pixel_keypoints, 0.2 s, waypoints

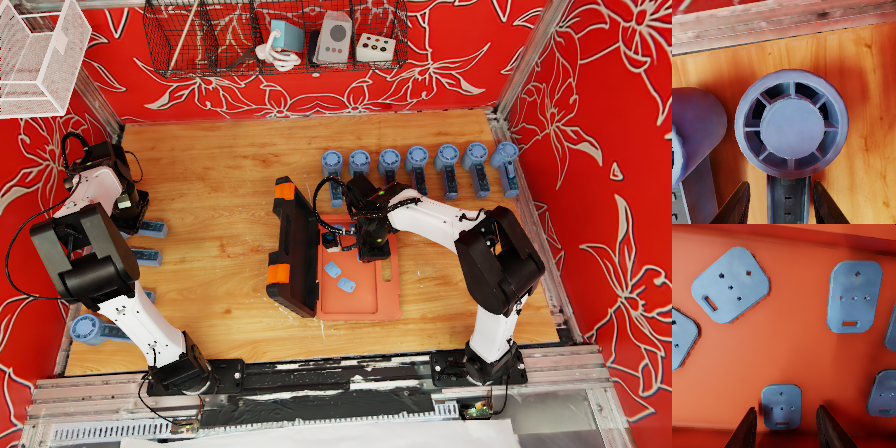R 72 68 933, -14 46 87, -10 -89 45, 40. L -499 -1 942, -30 41 86, 10 -89 45, 44. Camera 888, 0 -47 -88

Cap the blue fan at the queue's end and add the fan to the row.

R542512507531559508529530505 L293471525307485524296523521
